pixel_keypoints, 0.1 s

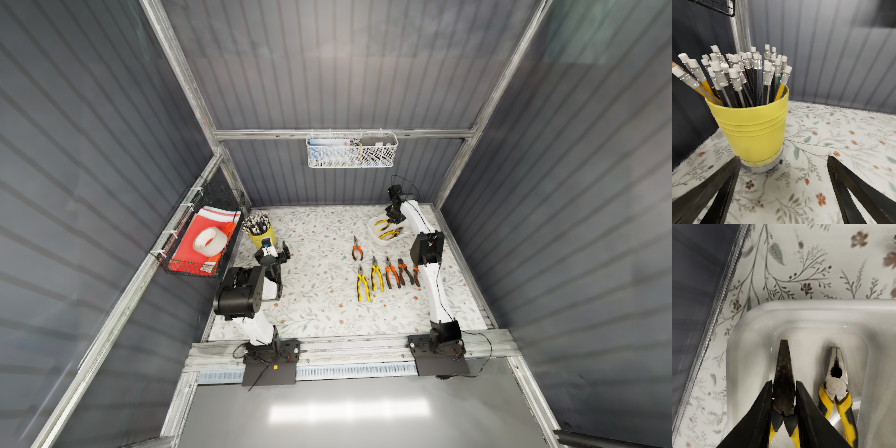R 318 -28 1098, 15 30 94, 50 80 -34, 22. L -288 100 915, -25 -63 73, 96 -22 14, 89. Camera 884, 0 -64 -77

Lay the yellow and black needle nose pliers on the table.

R563469447559478452561482460 L438563500
